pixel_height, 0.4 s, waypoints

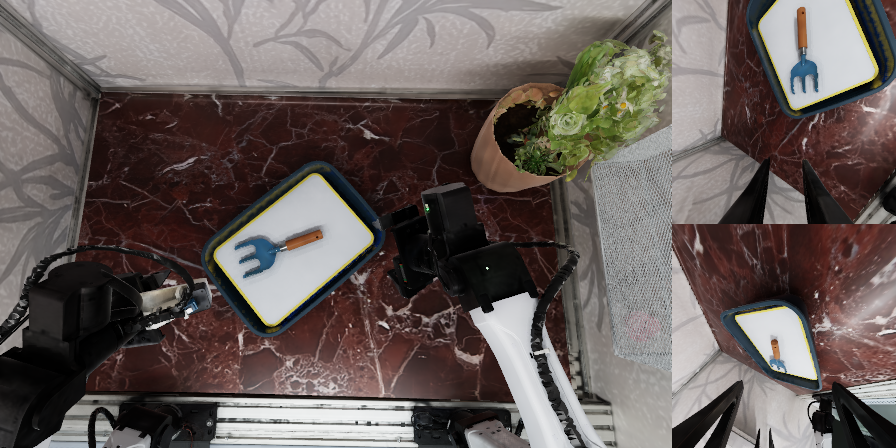R 92 642 89, -45 87 20, 30 36 -88, 91. L -267 581 22, 14 87 47, 23 43 -87, 29. Camera 828, 0 98 20, 100 0 0

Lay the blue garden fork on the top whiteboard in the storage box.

R388248189500499501501 L165285246500500500500
